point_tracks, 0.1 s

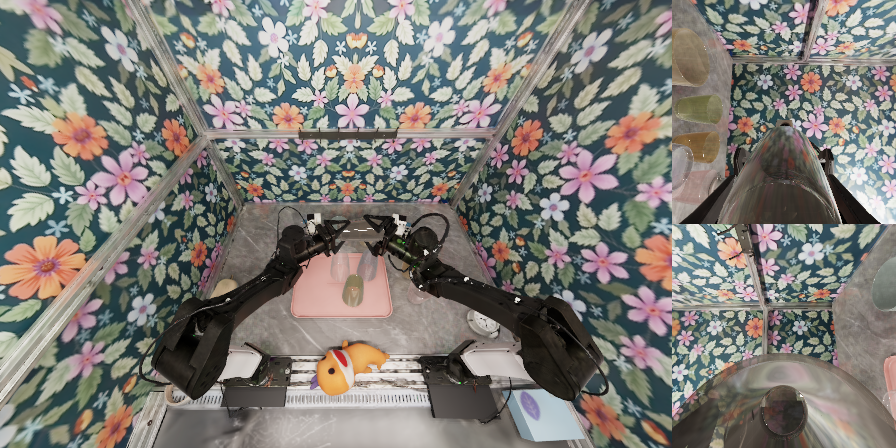R 99 12 659, -76 -49 43, 1 65 76, 92. L 30 20 656, 84 -40 36, 1 -65 -76, 63. Camera 803, 0 -63 -78
0: (399.8, 247.7, 0.608)
1: (368.5, 216.0, 0.617)
2: (364.9, 238.0, 0.702)
10: (312.4, 246.7, 0.613)
11: (346.1, 221.7, 0.624)
12: (344.8, 238.0, 0.687)

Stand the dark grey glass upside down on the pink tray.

0: (402.7, 251.4, 0.602)
1: (370.4, 219.8, 0.612)
2: (367.2, 241.9, 0.697)
10: (311.4, 246.1, 0.612)
11: (345.0, 221.9, 0.626)
12: (344.1, 236.4, 0.683)
